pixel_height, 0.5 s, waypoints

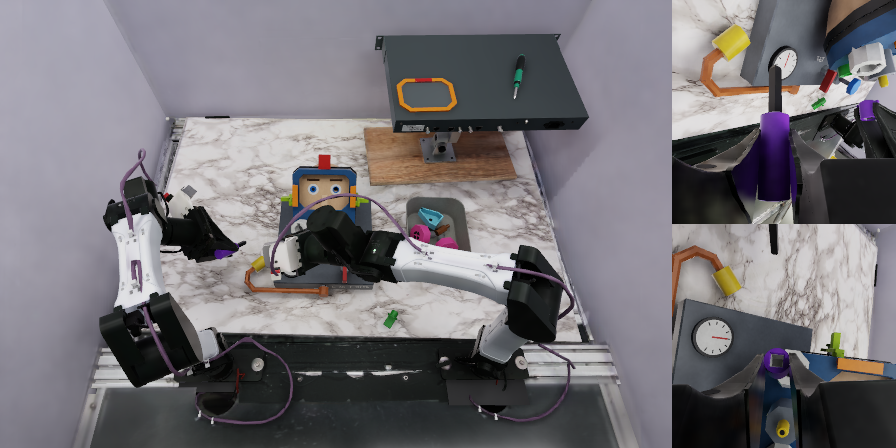R -88 759 386, -79 52 31, -13 -65 75, 19. L -238 781 384, 56 75 34, 67 -66 33, 22. Camera 956, 0 87 49, 100 -1 0

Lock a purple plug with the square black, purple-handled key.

R291237194503499505486 L227247176500500500487
